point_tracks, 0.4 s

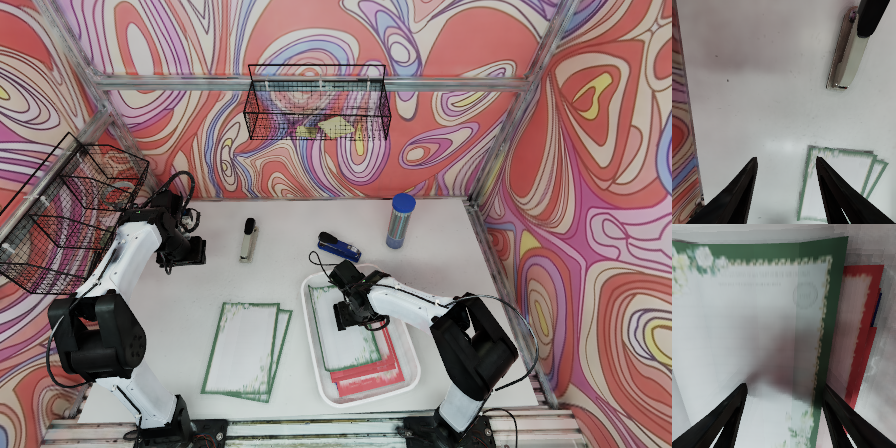R 54 260 891, -7 49 87, 97 -17 18, 77. L -389 100 875, -4 43 90, 99 -7 7, 60. Camera 883, 0 -64 -77
0: (361.7, 306.9, 0.787)
1: (338.5, 322.7, 0.882)
2: (372.2, 315.0, 0.899)
10: (173.3, 244.4, 0.767)
11: (207.0, 259.8, 0.878)
12: (176.3, 262.1, 0.872)

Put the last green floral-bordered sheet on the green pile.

0: (355.2, 309.8, 0.781)
1: (344.5, 324.7, 0.886)
2: (374.8, 314.7, 0.886)
10: (173.3, 244.4, 0.766)
11: (206.9, 259.9, 0.878)
12: (176.4, 262.1, 0.872)
